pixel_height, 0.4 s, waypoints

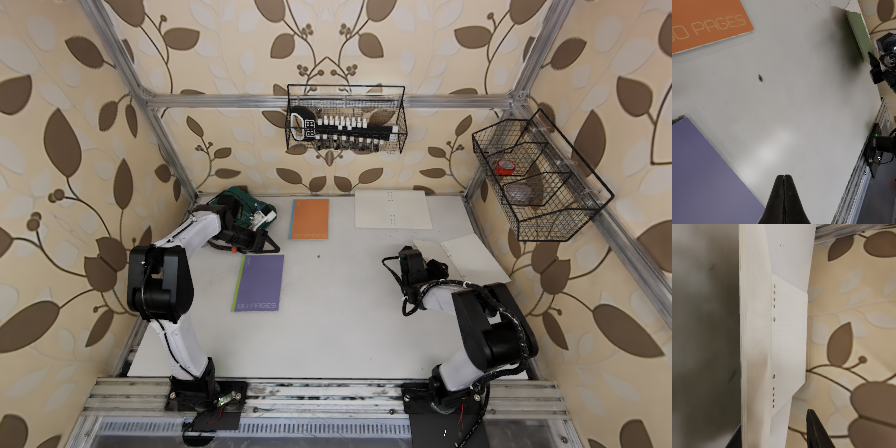R 323 807 478, 68 45 57, 45 -88 16, 34. L -190 749 521, 76 65 6, 60 -66 -45, 0. Camera 884, -1 77 64, 100 1 0

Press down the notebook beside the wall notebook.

R433269070505491505499 L276249135500500500500
